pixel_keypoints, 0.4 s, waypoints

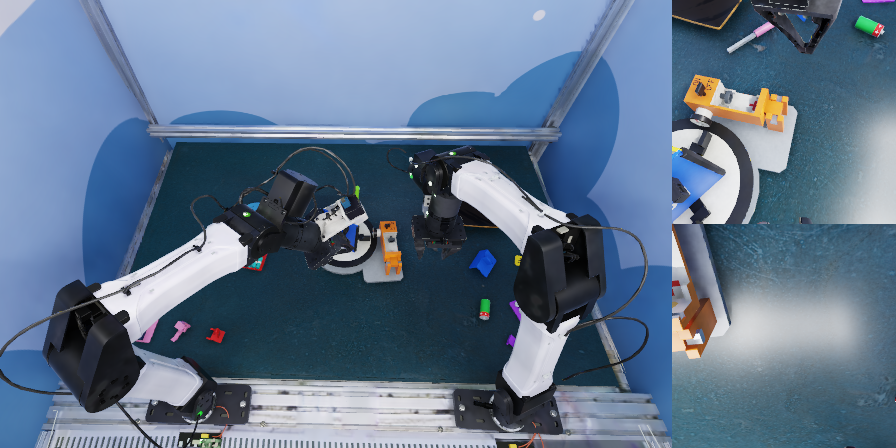R 210 65 826, 2 67 74, 100 1 -3, 45. L 19 42 747, 71 20 68, 30 79 -54, 9. Camera 847, 0 -57 -82

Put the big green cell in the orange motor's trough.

R634519474605553499631556497 L463515500513542498507520502
